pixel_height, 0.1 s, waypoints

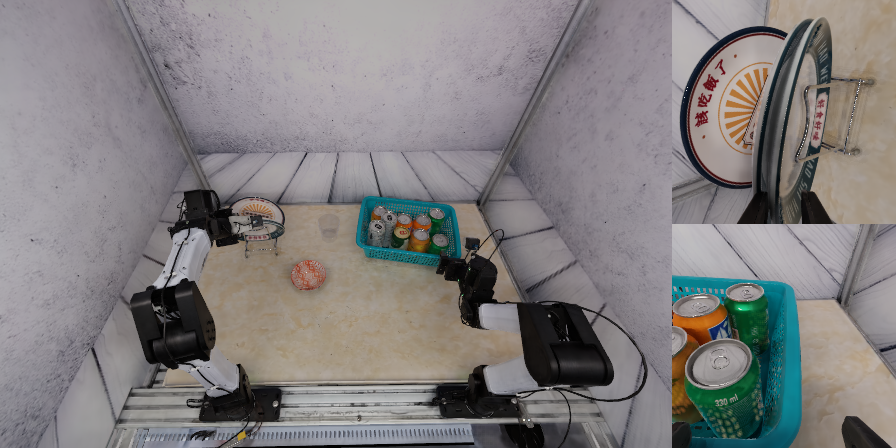R 384 745 527, 12 29 95, 99 0 -12, 88. L -307 662 586, 18 69 70, 18 67 -72, 19. Camera 875, -1 75 67, 100 1 0

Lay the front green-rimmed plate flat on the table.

L241224209516495501499
